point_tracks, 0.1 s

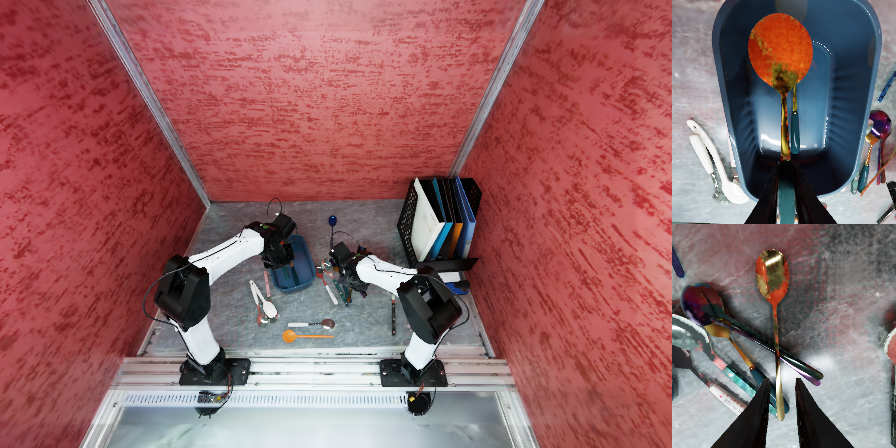R 69 218 923, 7 39 92, 96 23 -17, 25. L -195 148 909, 3 48 88, 94 -31 14, 13. Camera 901, 1 -64 -77
0: (354.2, 275.8, 0.813)
1: (348.6, 280.3, 0.927)
2: (360.1, 283.5, 0.919)
10: (275.3, 251.7, 0.804)
11: (287.8, 262.6, 0.911)
12: (279.1, 265.6, 0.907)

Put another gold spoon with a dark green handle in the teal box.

0: (353.4, 276.7, 0.815)
1: (348.0, 281.1, 0.930)
2: (359.3, 284.3, 0.922)
10: (275.9, 253.0, 0.811)
11: (286.3, 264.3, 0.917)
12: (281.1, 266.1, 0.914)
